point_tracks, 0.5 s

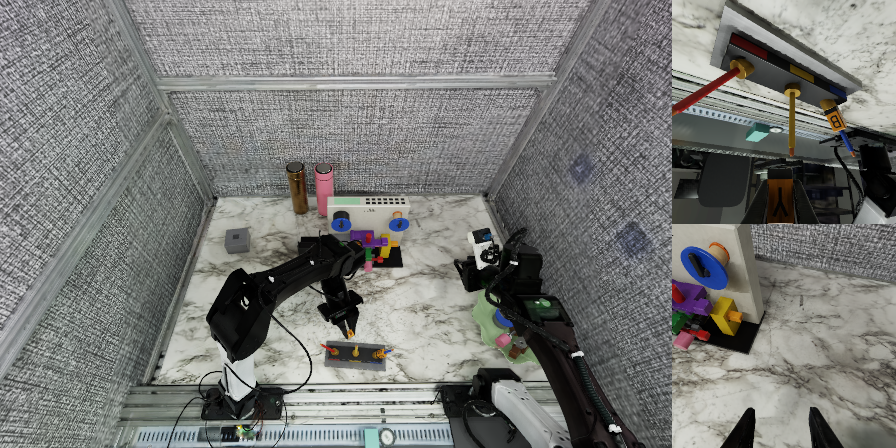R 340 101 779, -20 -25 95, 97 -20 15, 36. L 32 275 749, 27 92 28, 88 -35 33, 16. Camera 887, -1 -63 -78
0: (496.7, 281.8, 0.666)
1: (454.7, 264.3, 0.775)
2: (473.5, 259.6, 0.783)
10: (335.9, 291.4, 0.716)
11: (354.5, 328.6, 0.755)
12: (342.5, 335.2, 0.743)

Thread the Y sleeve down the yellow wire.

0: (496.7, 281.9, 0.666)
1: (454.6, 264.4, 0.775)
2: (473.6, 259.7, 0.784)
10: (339.6, 296.5, 0.723)
11: (358.8, 337.0, 0.744)
12: (352.0, 340.8, 0.738)
